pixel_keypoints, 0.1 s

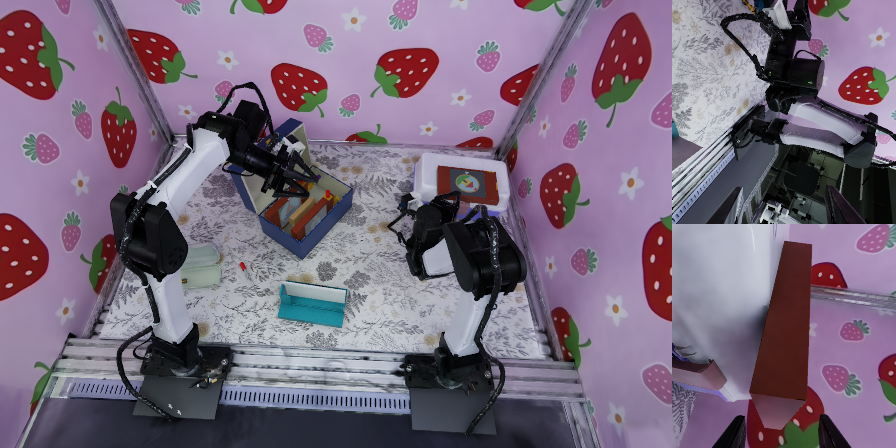R 314 -61 968, 63 -60 49, -5 -66 -75, 44. L -61 -83 799, 88 42 21, 43 -53 -74, 49. Camera 911, 1 -56 -83

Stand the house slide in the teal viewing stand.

R597507500618476498626451486 L421405492478426482467458489
